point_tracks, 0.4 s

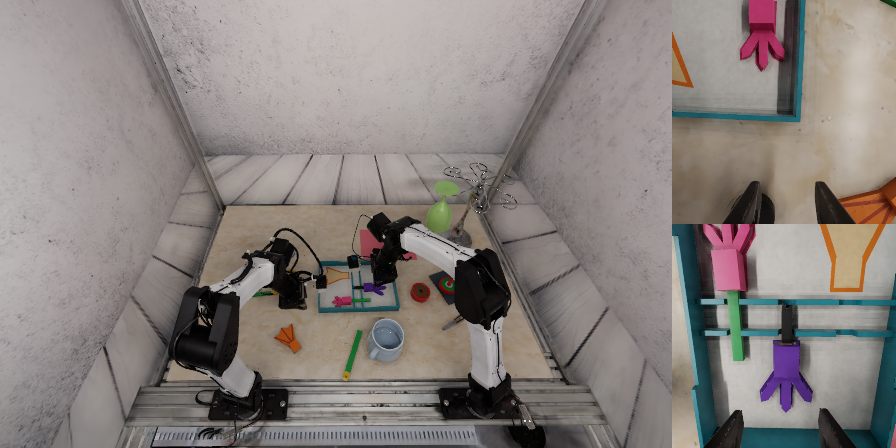R 132 175 925, -21 67 71, -4 -73 68, 51. L -102 243 883, 40 60 69, 9 73 -68, 33. Camera 886, 0 -67 -74
0: (388.6, 255.8, 0.839)
1: (377.7, 286.9, 0.901)
2: (374.7, 268.3, 0.949)
10: (283.1, 284.3, 0.799)
11: (303.4, 309.5, 0.864)
12: (303.2, 293.9, 0.901)

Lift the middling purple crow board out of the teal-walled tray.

0: (386.5, 256.2, 0.841)
1: (375.3, 286.8, 0.904)
2: (372.6, 268.0, 0.951)
10: (280.7, 283.8, 0.792)
11: (302.6, 308.5, 0.858)
12: (302.6, 292.6, 0.893)
